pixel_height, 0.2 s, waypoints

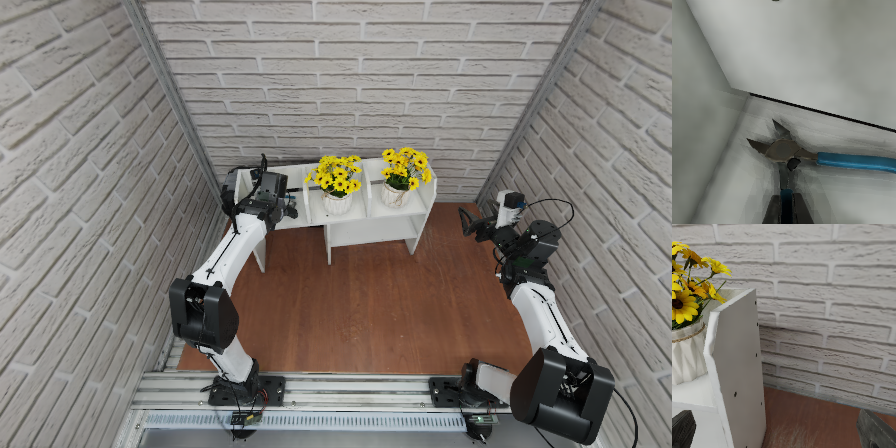R 390 547 520, -30 1 95, 95 1 30, 94. L -224 618 590, -34 63 70, 91 2 42, 8. Camera 885, 0 76 64, 100 0 0

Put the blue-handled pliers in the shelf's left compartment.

R477208338500500500501 L266207268501501499492
